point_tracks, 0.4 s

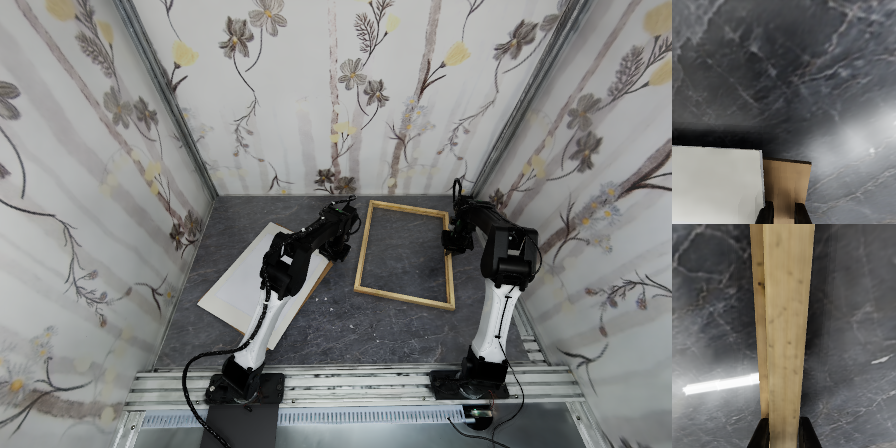R 426 109 1029, -1 64 77, 98 16 -12, 13. L -13 132 1013, -8 61 79, 88 42 -23, 10. Camera 880, 1 -64 -77
0: (461.3, 233.5, 0.936)
1: (445.2, 252.3, 1.031)
2: (454.3, 253.9, 1.027)
10: (334.9, 241.6, 0.918)
11: (336.1, 261.7, 1.009)
12: (328.9, 258.0, 1.016)

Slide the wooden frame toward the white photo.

0: (463.2, 236.1, 0.918)
1: (448.4, 255.3, 1.012)
2: (454.0, 256.2, 1.010)
10: (329.4, 239.4, 0.928)
11: (335.3, 261.7, 1.013)
12: (322.1, 255.2, 1.029)
